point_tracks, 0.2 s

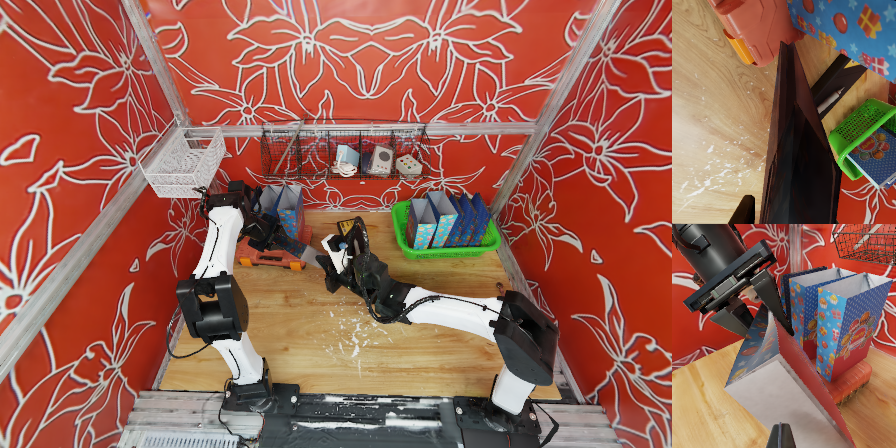R -44 96 766, -75 -35 57, 66 -52 54, 0. L -159 53 845, 51 37 78, 43 -89 14, 30. Camera 881, -2 -67 -74
0: (354.3, 279.5, 0.698)
1: (317.2, 261.5, 0.761)
2: (322.2, 257.1, 0.771)
10: (253.4, 227.3, 0.751)
11: (286.7, 234.1, 0.848)
12: (279.1, 249.2, 0.841)

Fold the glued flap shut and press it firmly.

0: (359.6, 281.6, 0.683)
1: (321.0, 262.2, 0.743)
2: (326.1, 257.8, 0.754)
10: (252.5, 227.0, 0.752)
11: (285.0, 234.2, 0.850)
12: (277.8, 248.1, 0.844)
